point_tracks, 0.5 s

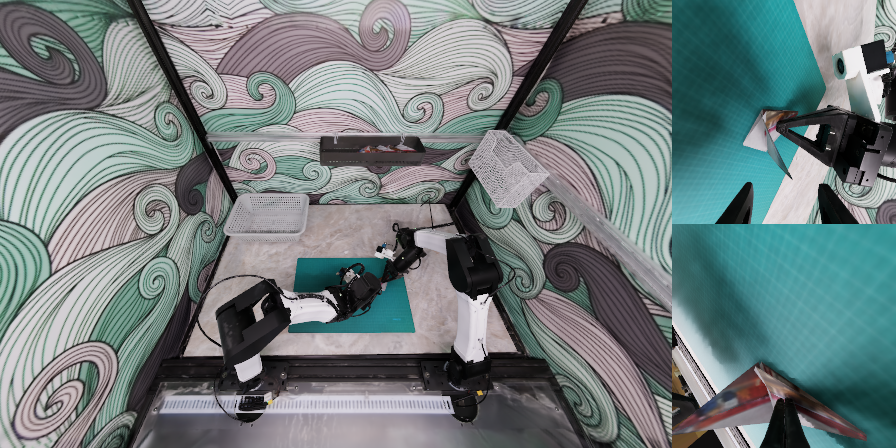R 192 225 834, -57 73 37, 66 15 73, 0. L 139 227 755, 55 0 84, 46 -84 -30, 45. Camera 800, 0 -65 -76
0: (404.8, 260.4, 0.790)
1: (382.8, 280.5, 0.827)
2: (385.2, 280.3, 0.841)
10: (359.5, 296.4, 0.654)
11: (379.2, 279.9, 0.745)
12: (370.0, 293.4, 0.765)

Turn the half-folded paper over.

0: (404.5, 260.3, 0.791)
1: (382.8, 280.5, 0.830)
2: (385.3, 280.1, 0.845)
10: (358.1, 304.5, 0.683)
11: (377.5, 286.0, 0.769)
12: (370.1, 297.5, 0.791)
